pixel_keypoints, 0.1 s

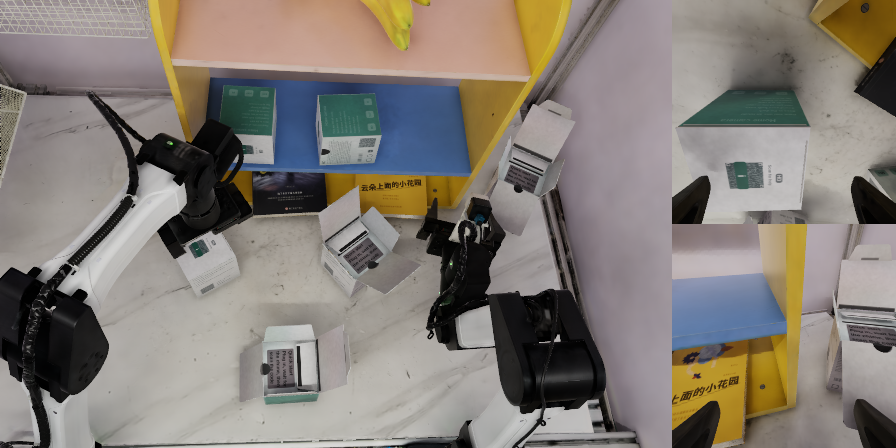R 229 -24 971, 18 -78 59, 97 23 0, 94. L -213 12 890, -8 35 93, 84 -49 26, 93. Camera 950, 8 -42 -90

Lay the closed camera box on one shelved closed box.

R621562500 L348478483401491480338545492
